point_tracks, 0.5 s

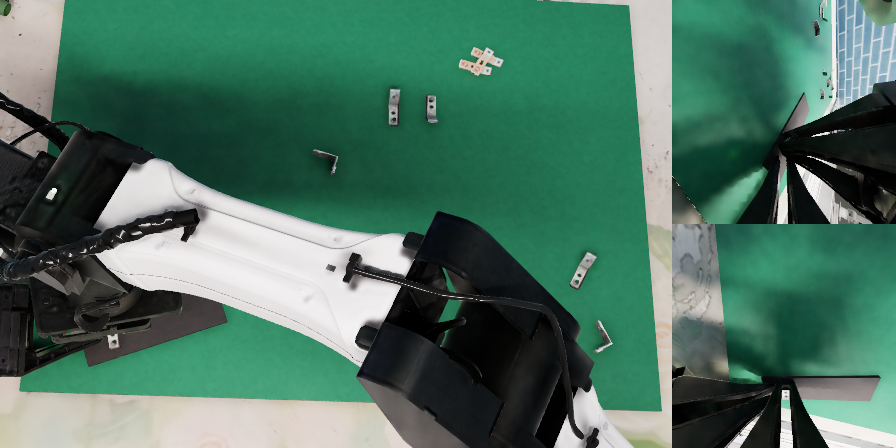R -180 71 842, -15 35 92, 96 -15 22, 7. L -202 87 840, 81 8 58, 59 -10 -80, 6. Camera 854, 7 -32 -94
0: (102.2, 265.2, 0.731)
1: (92.4, 315.9, 0.839)
2: (127.3, 309.9, 0.845)
10: (-74.7, 329.1, 0.770)
11: (88.3, 332.7, 0.830)
12: (75.2, 333.3, 0.851)

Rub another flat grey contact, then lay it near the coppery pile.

0: (215.0, 229.4, 0.748)
1: (196.5, 283.6, 0.857)
2: (220.9, 279.5, 0.861)
10: (-76.6, 345.0, 0.777)
11: (80.3, 351.9, 0.846)
12: (64.1, 354.2, 0.866)
